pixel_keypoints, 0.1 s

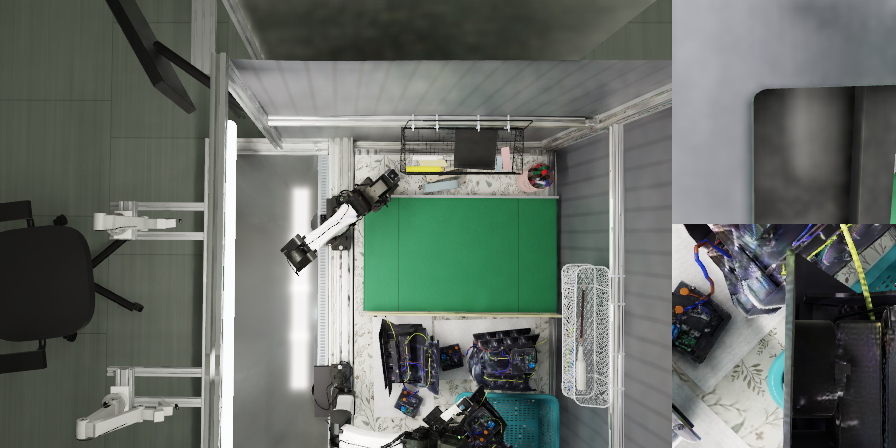R 358 569 1630, 57 -18 80, 67 66 -33, 3. L 141 -114 1909, 26 -22 94, 68 73 -2, 59. Camera 1993, -2 -3 -100

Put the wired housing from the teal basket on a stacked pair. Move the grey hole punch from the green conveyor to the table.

R595802506608765505612769507 L528449503541447501534434501
